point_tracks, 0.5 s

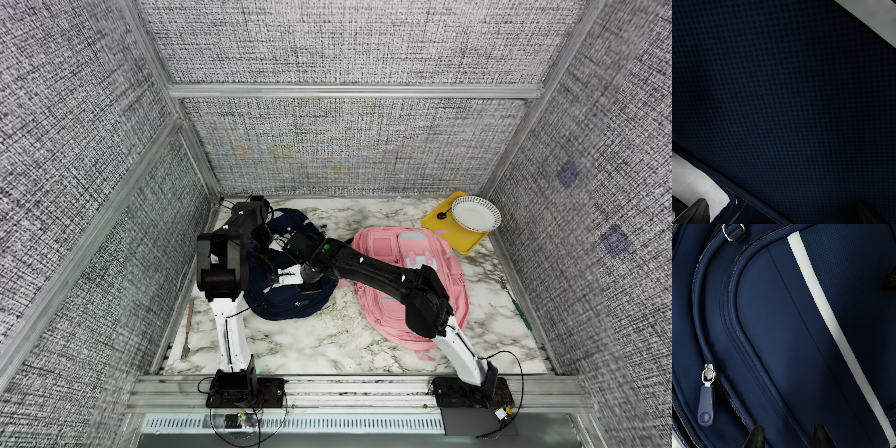R -108 179 867, -37 43 82, -19 -90 39, 26. L -219 111 1000, 18 61 77, -23 79 -56, 76. Camera 886, 0 -64 -77
0: (313.0, 270.1, 0.768)
1: (302.3, 288.9, 0.858)
2: (300.2, 274.4, 0.876)
10: (262.0, 235.8, 0.907)
11: (270.2, 266.8, 0.972)
12: (279.6, 243.8, 1.027)

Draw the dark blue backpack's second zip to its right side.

0: (316.0, 278.5, 0.770)
1: (308.7, 301.6, 0.852)
2: (306.3, 287.3, 0.876)
10: (264.8, 241.6, 0.925)
11: (273.1, 273.2, 0.982)
12: (283.2, 251.0, 1.041)
